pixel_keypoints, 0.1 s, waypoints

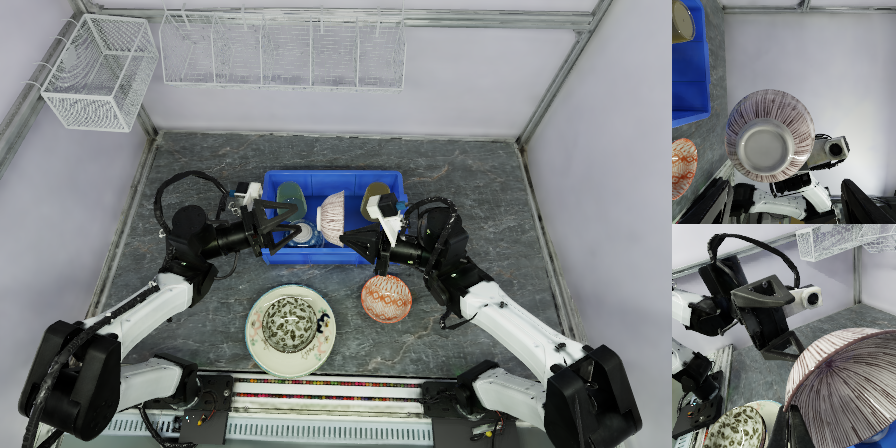R 20 27 749, -96 -18 21, 27 -65 71, 4. L -86 -6 768, 95 -27 15, 0 -50 -87, 73. Camera 930, 1 -50 -86

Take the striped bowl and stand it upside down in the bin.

R574535490509522491512511485 L397523502454476500459514506
